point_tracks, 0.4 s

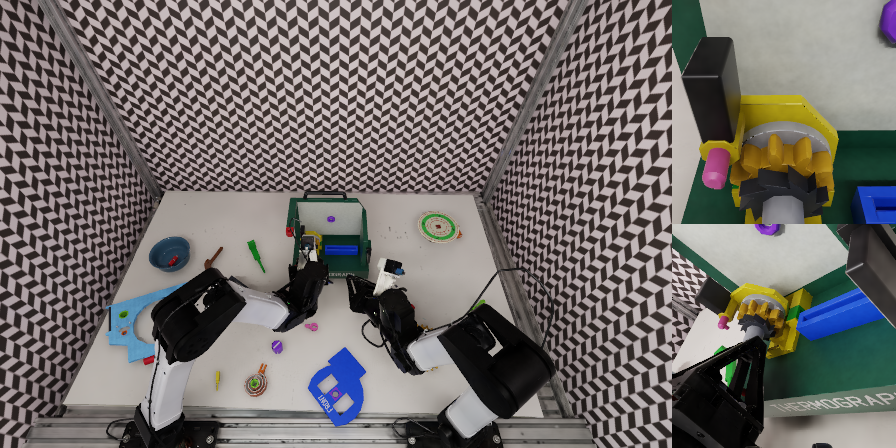R 44 142 862, -49 -50 71, 69 27 67, 20. L -69 85 950, 1 -56 83, 100 0 -1, 16. Camera 870, 0 -64 -77
0: (381.3, 312.7, 0.777)
1: (348.1, 279.0, 0.849)
2: (358.5, 281.6, 0.876)
10: (307.9, 285.2, 0.851)
11: (317.5, 254.6, 0.950)
12: (304.6, 254.5, 0.950)

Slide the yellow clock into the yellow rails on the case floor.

0: (381.3, 312.7, 0.777)
1: (348.1, 279.0, 0.849)
2: (358.6, 281.6, 0.876)
10: (307.8, 281.9, 0.857)
11: (317.3, 251.9, 0.956)
12: (305.3, 251.8, 0.956)
